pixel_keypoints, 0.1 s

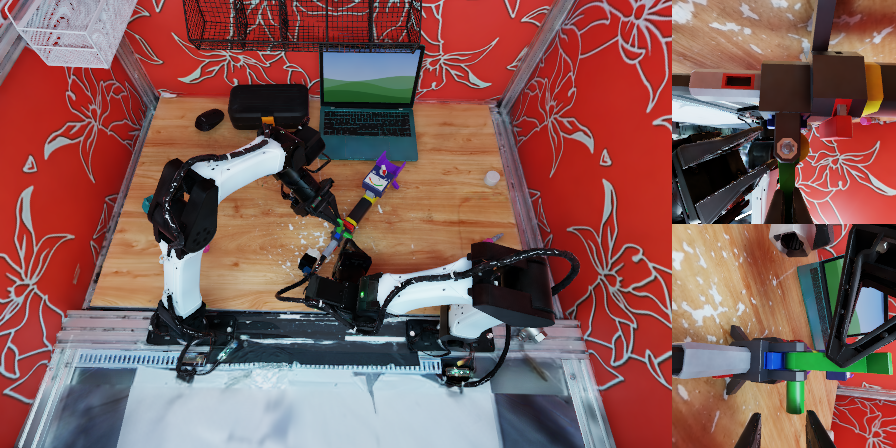R 28 56 844, -5 -63 77, 27 -76 -60, 26. L 1 -7 840, 64 69 33, 57 -72 40, 8. Camera 869, 1 -46 -89

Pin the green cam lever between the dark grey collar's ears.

R517598485510547485517526483 L467441500503492498498500502
